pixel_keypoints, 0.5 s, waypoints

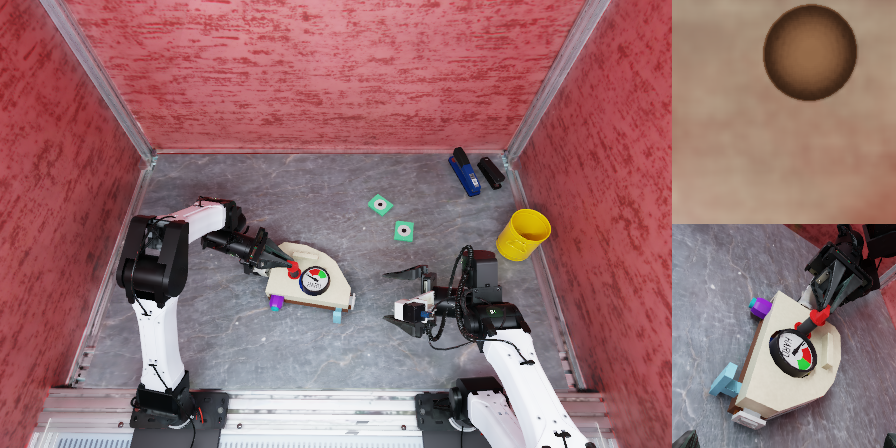R 109 149 772, -90 -1 43, 0 -100 -4, 80. L -114 90 895, 95 32 0, 28 -81 51, 9. Camera 924, -1 -52 -85

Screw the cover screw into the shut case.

R614618500553643500553574500 L404532498455546502449568495
